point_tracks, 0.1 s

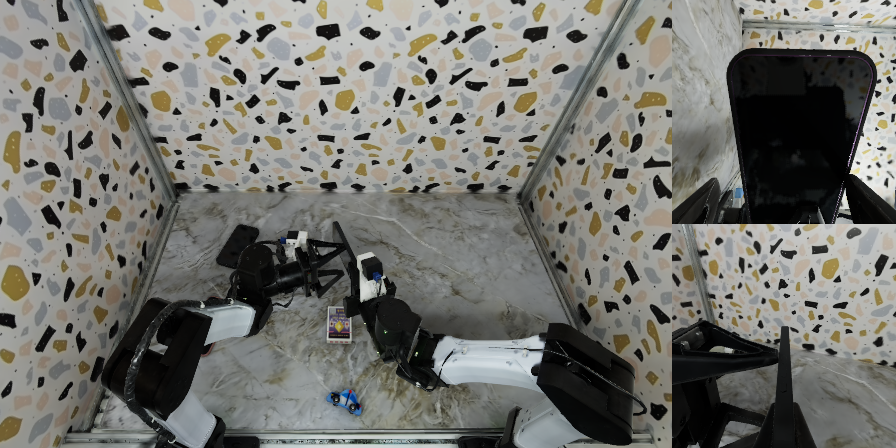R 39 92 783, -34 -71 62, 94 -25 23, 9. L 5 83 820, 93 -26 27, 2 -69 -72, 86. Camera 889, 1 -65 -76
0: (377.9, 317.0, 0.708)
1: (348.1, 269.7, 0.780)
2: (360.8, 265.9, 0.786)
10: (285.7, 277.9, 0.788)
11: (338.9, 246.0, 0.783)
12: (337.9, 275.9, 0.858)

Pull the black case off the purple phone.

0: (377.9, 317.0, 0.708)
1: (350.1, 269.1, 0.781)
2: (358.9, 266.5, 0.785)
10: (285.1, 271.9, 0.786)
11: (338.6, 240.4, 0.777)
12: (337.9, 269.7, 0.855)
